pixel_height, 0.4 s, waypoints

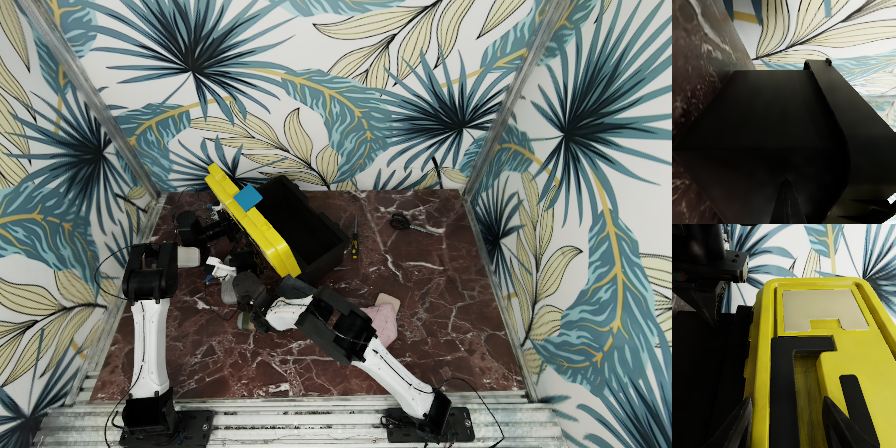R -244 756 511, -17 -10 98, -9 -99 -11, 51. L -279 850 663, 87 1 49, -1 -100 2, 0. Camera 925, 0 80 60, 100 0 0

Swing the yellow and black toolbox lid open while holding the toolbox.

R252240158498506498501 L249217075500500500500
